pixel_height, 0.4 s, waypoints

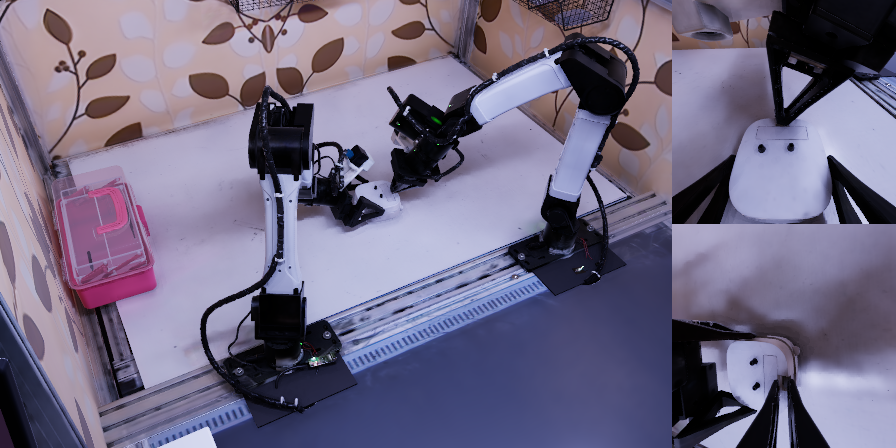R 132 896 1052, -41 89 21, 90 35 27, 6. L 75 914 1037, 88 38 27, 30 -1 -95, 88. Camera 950, 0 69 72, 100 0 0

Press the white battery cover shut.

R396181067501500502501 L370198035500500500460
